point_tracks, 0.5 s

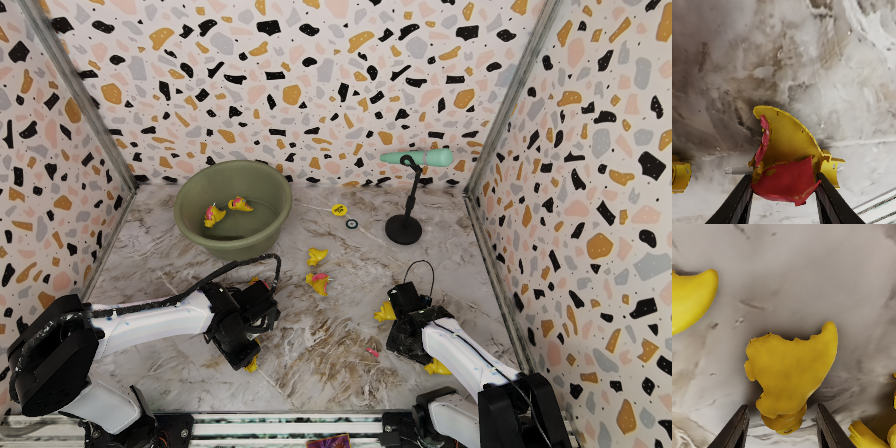R 176 306 878, 6 48 87, 91 33 -25, 48. L -224 307 833, -4 65 76, 70 56 -44, 44. Camera 876, 3 -65 -76
0: (413.5, 338.2, 0.773)
1: (394.3, 342.4, 0.886)
2: (420.7, 353.8, 0.869)
10: (231.3, 333.5, 0.743)
11: (248.7, 364.9, 0.819)
12: (232.8, 345.3, 0.848)

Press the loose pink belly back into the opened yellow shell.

0: (413.5, 338.1, 0.773)
1: (394.2, 342.4, 0.886)
2: (420.8, 353.9, 0.869)
10: (228.2, 332.2, 0.730)
11: (242.9, 355.5, 0.819)
12: (237.9, 349.3, 0.828)
